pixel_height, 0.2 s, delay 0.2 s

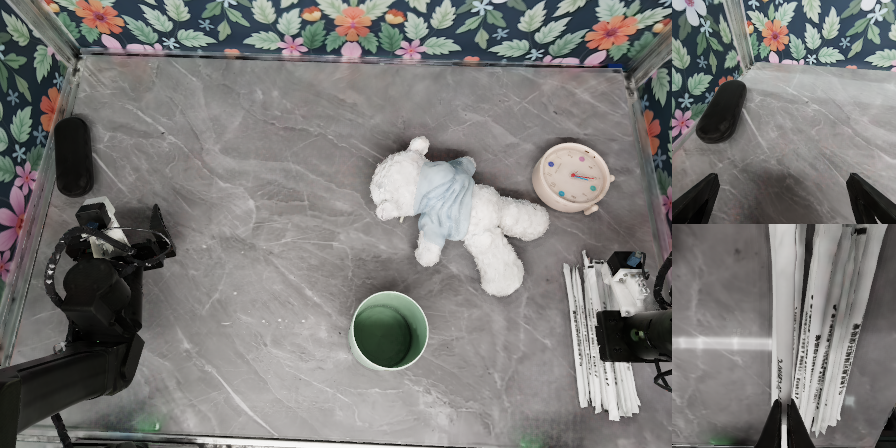R 402 686 42, 0 100 4, 100 0 -1, 6. L -345 672 230, -22 29 93, 97 6 22, 96. Camera 762, -1 95 31, 100 1 0

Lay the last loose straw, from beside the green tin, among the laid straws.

R592337035498502501498 L126218090
